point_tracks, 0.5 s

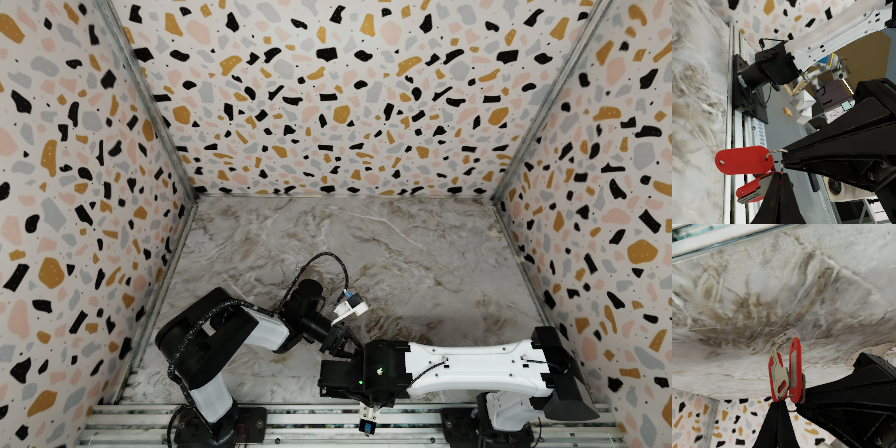R 86 301 704, 7 20 98, -98 -19 11, 2. L 62 296 724, 86 44 -26, -19 -19 -96, 2. Camera 875, 2 -64 -76
0: (378.1, 375.4, 0.587)
1: (380.0, 362.4, 0.703)
2: (370.2, 360.1, 0.705)
10: (318.7, 327.2, 0.755)
11: (363.1, 356.1, 0.714)
12: (364.2, 354.2, 0.735)

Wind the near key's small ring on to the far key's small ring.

0: (378.2, 374.9, 0.590)
1: (380.2, 362.5, 0.705)
2: (371.2, 360.4, 0.708)
10: (319.9, 328.7, 0.755)
11: (364.4, 357.6, 0.716)
12: (365.1, 355.9, 0.735)
